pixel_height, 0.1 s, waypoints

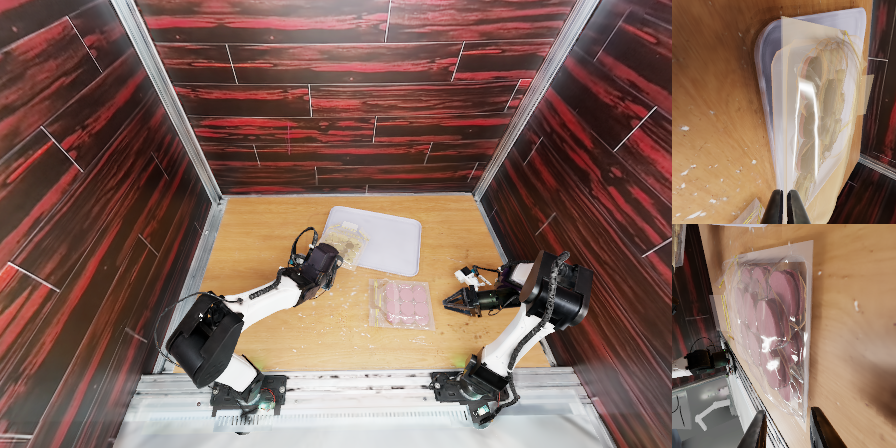R 354 836 344, -88 47 8, 47 88 -5, 24. L -12 779 455, 27 68 68, 24 -73 64, 2. Camera 885, 0 78 62, 100 0 0

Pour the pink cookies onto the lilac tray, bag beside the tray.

R448304050500500500501 L328268115491498503498
